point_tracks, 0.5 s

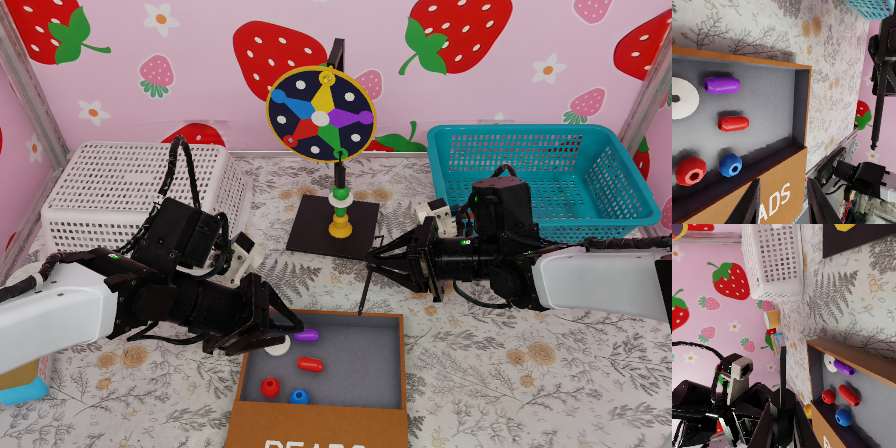R 56 50 728, -91 5 42, 31 76 57, 14. L -65 135 674, 72 36 59, 68 -49 -54, 34. Camera 714, 0 -69 -73
0: (464.5, 258.8, 0.678)
1: (373.1, 251.5, 0.718)
2: (379.7, 269.6, 0.738)
10: (202.2, 305.0, 0.604)
11: (298.2, 322.0, 0.660)
12: (271.5, 338.3, 0.689)

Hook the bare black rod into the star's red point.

0: (475.9, 246.6, 0.677)
1: (392.7, 263.0, 0.740)
2: (399.7, 273.3, 0.747)
10: (219.6, 299.5, 0.590)
11: (291.1, 343.2, 0.664)
12: (254.5, 344.9, 0.687)
